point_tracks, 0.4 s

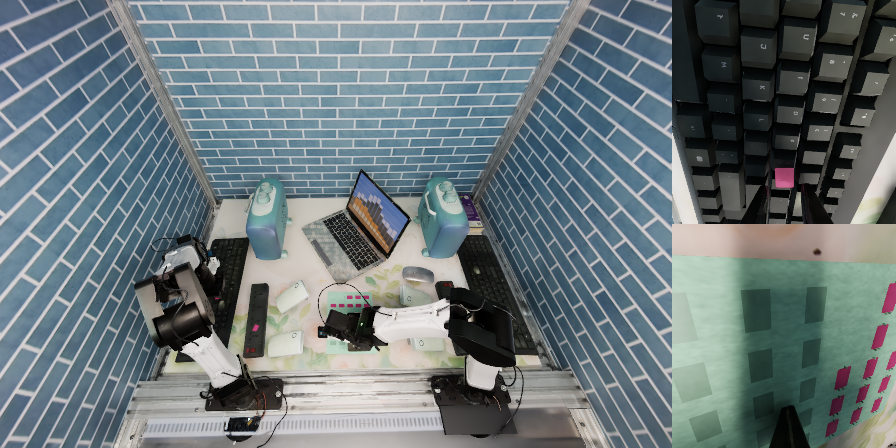R 61 327 860, -3 27 96, -2 -96 27, 0. L -393 233 899, 0 64 77, 99 -11 9, 21. Camera 884, 0 -64 -77
0: (360.1, 333.1, 0.745)
1: (355.7, 332.1, 0.858)
2: (355.5, 325.3, 0.863)
10: (201.8, 277.5, 0.806)
11: (221.9, 294.5, 0.900)
12: (209.1, 296.1, 0.897)

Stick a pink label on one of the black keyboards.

0: (360.1, 334.2, 0.749)
1: (356.2, 334.1, 0.861)
2: (355.9, 327.1, 0.867)
10: (202.8, 277.1, 0.810)
11: (219.4, 294.5, 0.904)
12: (213.1, 295.3, 0.902)
